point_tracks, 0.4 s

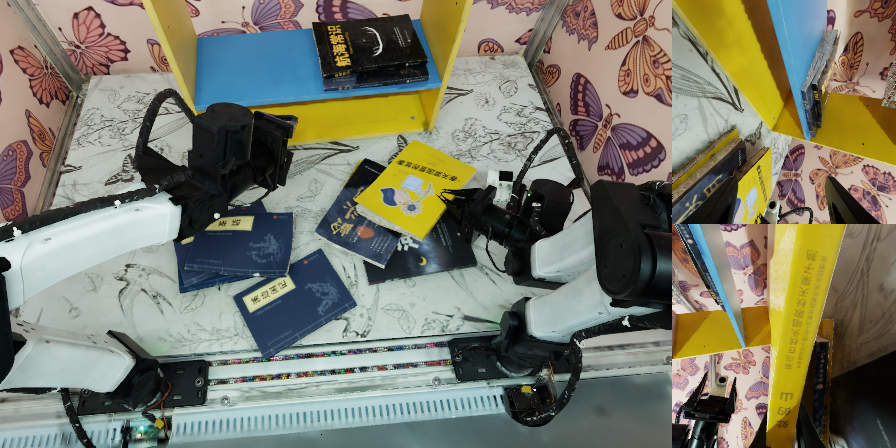R 195 -51 757, -72 -45 52, 16 63 76, 13. L -79 -145 682, 43 -50 76, 19 -77 -61, 64. Camera 710, 0 -49 -87
0: (501.0, 226.1, 0.695)
1: (441.1, 190.7, 0.745)
2: (440.4, 202.8, 0.770)
10: (246.7, 165.6, 0.591)
11: (292.3, 114.4, 0.656)
12: (286.3, 159.6, 0.708)

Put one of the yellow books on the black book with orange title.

0: (501.1, 225.9, 0.694)
1: (441.0, 193.0, 0.749)
2: (440.6, 200.3, 0.765)
10: (245.2, 168.3, 0.592)
11: (290.0, 116.4, 0.657)
12: (284.3, 161.8, 0.709)
